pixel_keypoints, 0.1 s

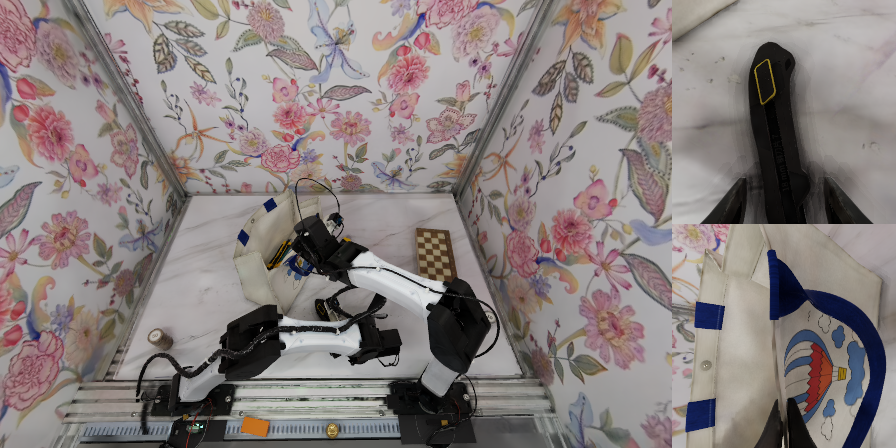R -94 52 823, -42 -16 89, 65 64 42, 6. L 5 310 849, -27 11 96, 89 -35 29, 56. Camera 873, 0 -64 -77

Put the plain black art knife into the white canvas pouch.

R482543500465524502469530498 L515677517511652513491667516
